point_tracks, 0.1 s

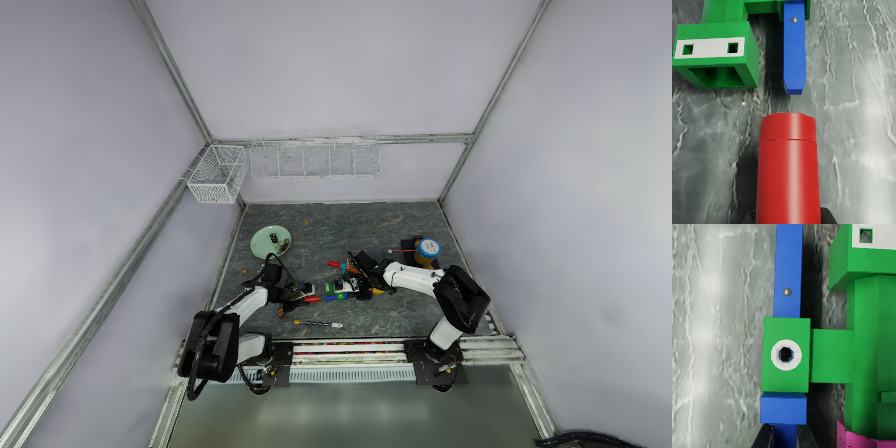R 61 290 858, -47 61 64, -12 -76 63, 12. L -122 310 852, 69 37 62, 13 78 -61, 24. Camera 889, -1 -62 -78
0: (367.2, 282.1, 0.781)
1: (351.5, 298.5, 0.848)
2: (350.2, 290.9, 0.868)
10: (280.9, 295.3, 0.777)
11: (306.3, 305.7, 0.838)
12: (305.8, 294.8, 0.865)

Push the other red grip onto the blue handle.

0: (367.1, 281.2, 0.778)
1: (350.3, 295.7, 0.849)
2: (349.5, 290.9, 0.862)
10: (280.9, 295.3, 0.777)
11: (306.1, 302.6, 0.846)
12: (305.9, 297.6, 0.858)
